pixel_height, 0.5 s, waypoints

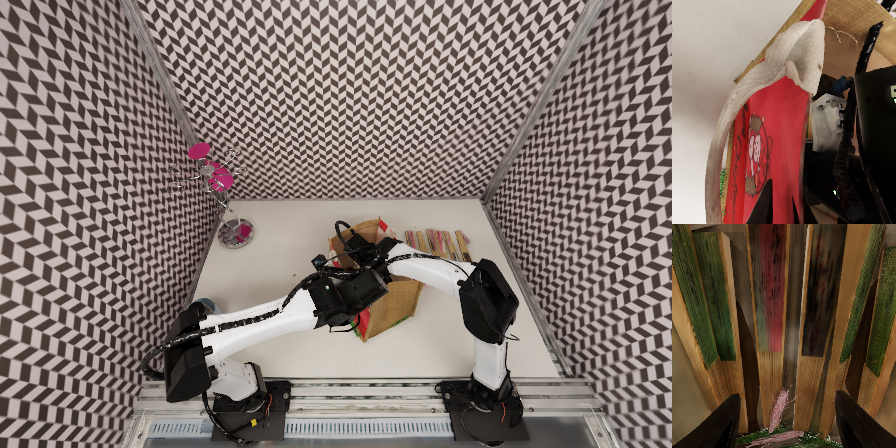R 92 804 397, -5 99 12, 92 0 40, 67. L 26 679 351, 10 71 69, 74 -52 42, 12. Camera 872, -1 77 64, 100 1 0

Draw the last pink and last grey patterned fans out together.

R372285056502506496438 L349284193500500499488
